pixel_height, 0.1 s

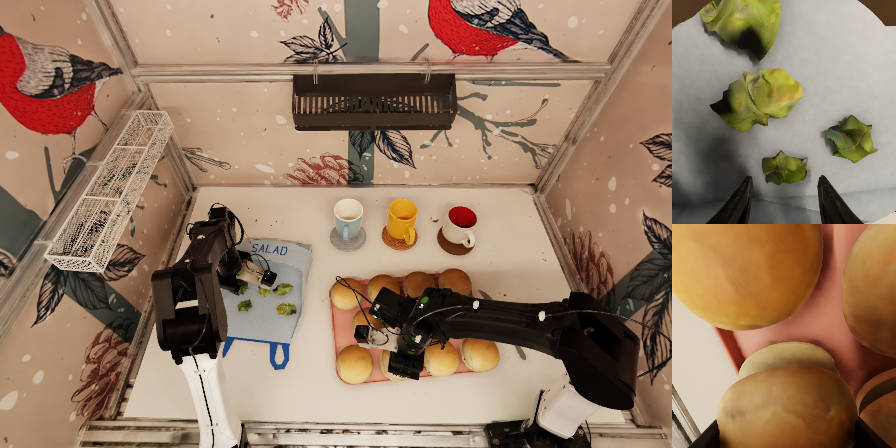R 135 846 270, -10 99 -2, 22 4 97, 70. L -271 868 476, 0 100 3, -27 3 -96, 48. Camera 897, -1 79 61, 100 1 0

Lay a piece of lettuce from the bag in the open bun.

R397353071501496531498 L240287016497501500499
